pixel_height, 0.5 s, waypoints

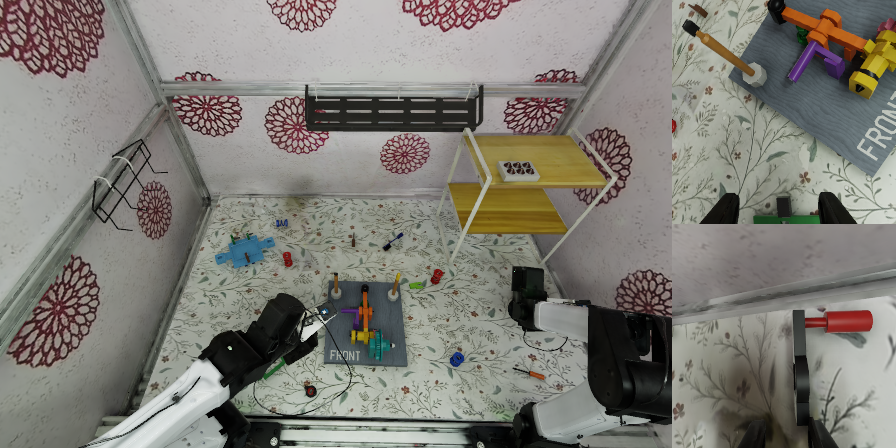R 539 790 366, 67 67 32, 4 40 -92, 27. L -73 694 285, 35 75 56, 51 35 -79, 44. Camera 833, -1 76 65, 100 1 0

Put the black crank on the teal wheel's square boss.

R539313023495497502499 L307325139500500500499
